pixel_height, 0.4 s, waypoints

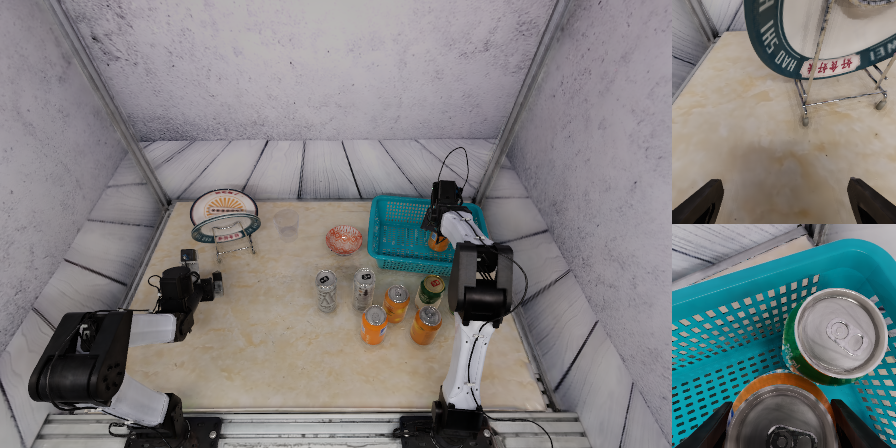R 331 785 681, 32 78 54, 87 -1 -50, 66. L -395 814 523, -13 50 86, 99 6 11, 88. Camera 884, 0 75 66, 100 1 0

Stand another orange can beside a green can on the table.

R452206187510501498459 L201276070500500500500
